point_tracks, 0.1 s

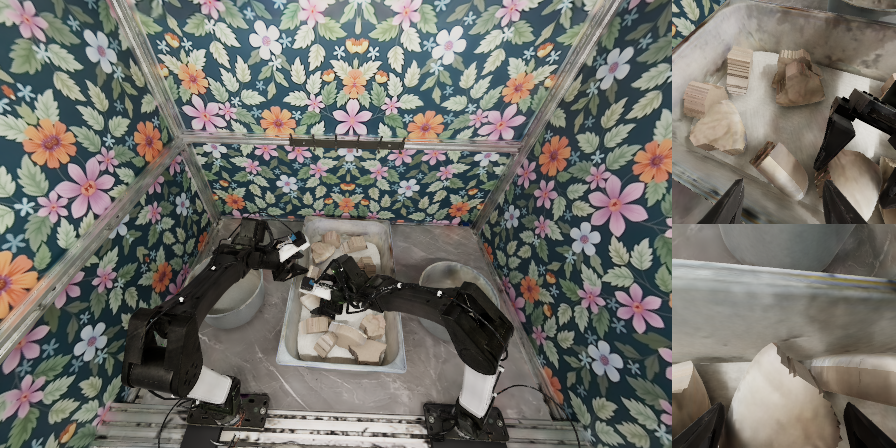R -59 231 825, -69 32 65, 13 -83 54, 79. L -105 119 803, 73 20 66, 34 73 -60, 52. Camera 865, 1 -69 -72
0: (344.6, 292.7, 0.747)
1: (314.3, 314.6, 0.798)
2: (319.6, 283.2, 0.852)
10: (265.5, 258.8, 0.724)
11: (304.5, 273.3, 0.782)
12: (298.3, 253.8, 0.824)

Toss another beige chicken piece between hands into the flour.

0: (343.9, 293.2, 0.749)
1: (313.5, 317.0, 0.797)
2: (319.2, 282.5, 0.856)
10: (273.4, 248.1, 0.736)
11: (310.5, 260.8, 0.803)
12: (304.8, 239.5, 0.834)
